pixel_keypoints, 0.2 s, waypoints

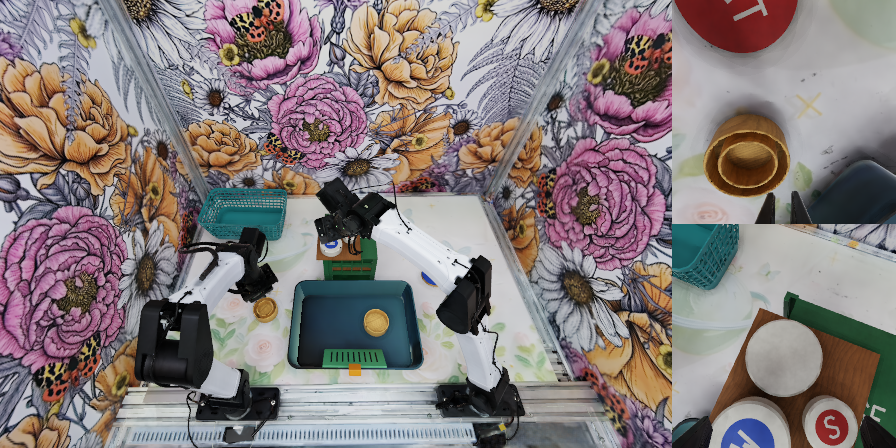R 4 8 835, -19 8 98, 93 -30 21, 87. L -207 203 876, 11 54 83, 82 -52 24, 10. Camera 886, -2 -64 -77

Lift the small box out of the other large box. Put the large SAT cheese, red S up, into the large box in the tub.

R510497500481510499520493500 L416580494432605490422613488
